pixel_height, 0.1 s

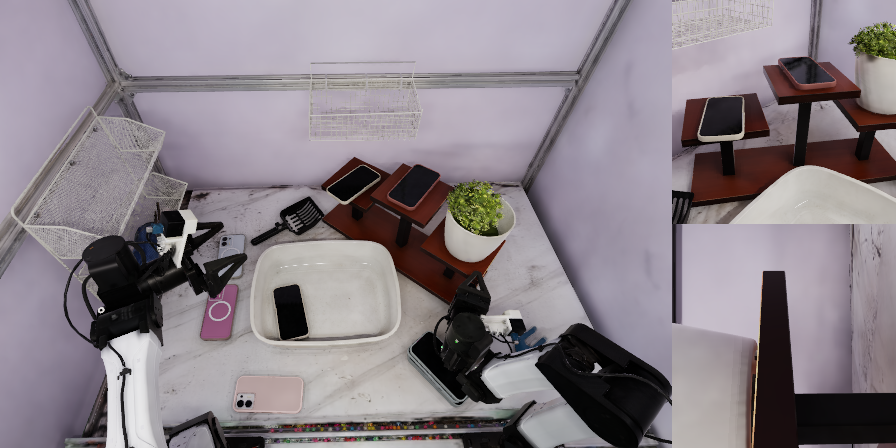R 308 729 428, 42 2 91, 0 100 -2, 41. L -198 539 399, 79 7 61, 61 -2 -79, 88. Camera 878, 0 77 64, 100 0 0

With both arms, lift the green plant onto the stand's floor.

R470288152501500501501 L227243339500500500501
